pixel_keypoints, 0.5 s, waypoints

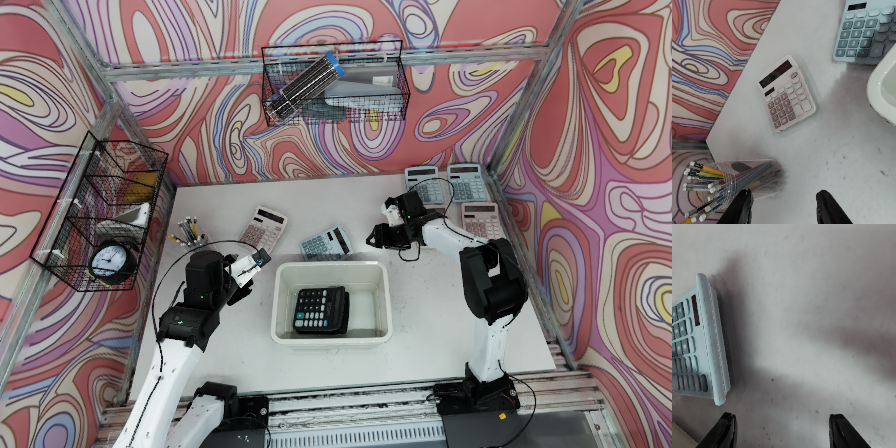R 124 54 1085, -51 23 83, 86 13 50, 49. L -229 97 860, 10 -33 94, 58 79 21, 35. Camera 997, -2 -56 -83

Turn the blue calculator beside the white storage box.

R553507496518517494533521493 L384599500413576501396545499
